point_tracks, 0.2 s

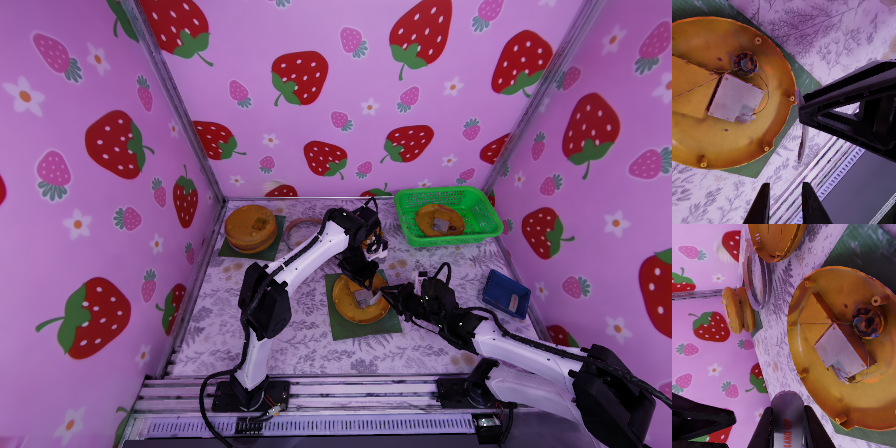R 145 203 807, -68 -16 72, 33 81 49, 19. L 84 173 775, 32 76 57, 65 26 -72, 21. Camera 874, 0 -64 -77
0: (421.5, 307.6, 0.721)
1: (383.3, 287.8, 0.798)
2: (386.5, 296.8, 0.817)
10: (353.6, 255.6, 0.707)
11: (370.8, 287.8, 0.761)
12: (360.5, 281.8, 0.790)

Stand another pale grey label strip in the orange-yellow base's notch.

0: (421.8, 307.0, 0.719)
1: (383.9, 286.8, 0.795)
2: (386.3, 294.2, 0.812)
10: (357.9, 256.6, 0.708)
11: (374.6, 290.5, 0.756)
12: (364.7, 284.3, 0.787)
